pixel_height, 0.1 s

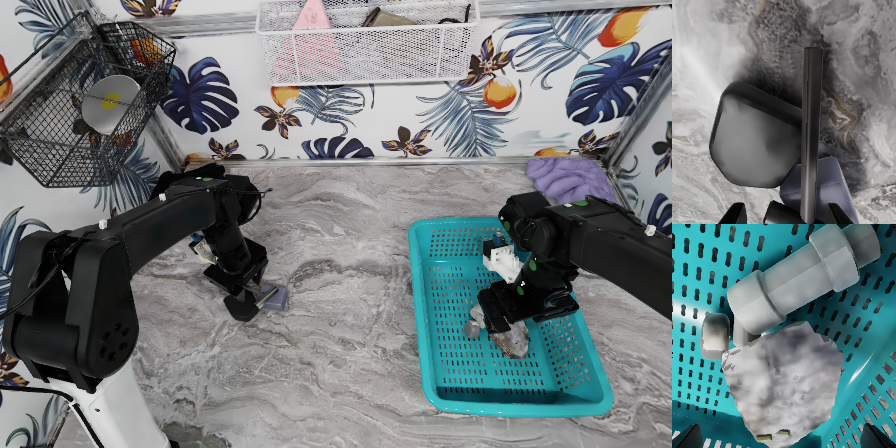R 244 607 256, -3 100 -5, 97 4 24, 83. L -232 629 354, -1 100 -8, 53 7 84, 41. Camera 692, -7 78 62, 100 9 0

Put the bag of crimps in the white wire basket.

R511323069504498502499 L250284057508499499499
